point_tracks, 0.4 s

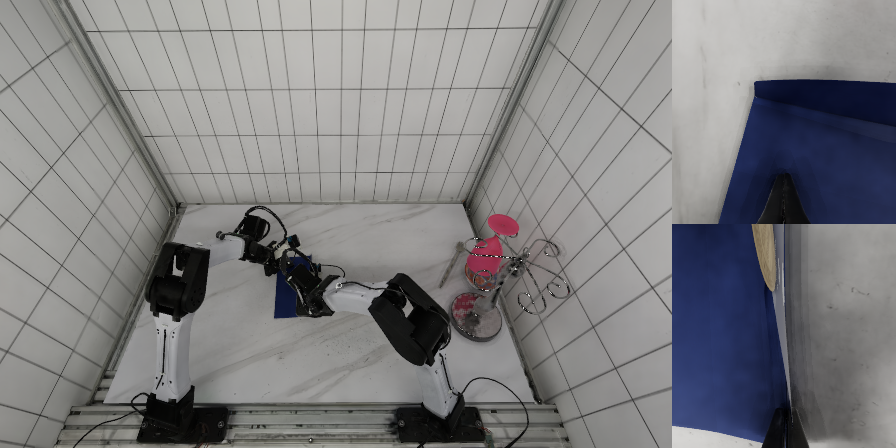R -76 250 946, -20 35 91, 98 8 19, 3. L -153 136 1047, 63 35 70, 28 73 -62, 0. Camera 898, 0 -65 -76
0: (316.7, 302.1, 0.836)
1: (307.1, 306.8, 0.944)
2: (314.6, 307.1, 0.948)
10: (261.5, 254.8, 0.964)
11: (290.6, 267.4, 1.041)
12: (289.5, 262.5, 1.054)

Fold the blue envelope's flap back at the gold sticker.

0: (316.4, 302.0, 0.834)
1: (307.1, 306.2, 0.943)
2: (313.7, 306.4, 0.946)
10: (261.3, 253.8, 0.958)
11: (289.6, 267.6, 1.036)
12: (288.5, 262.8, 1.049)
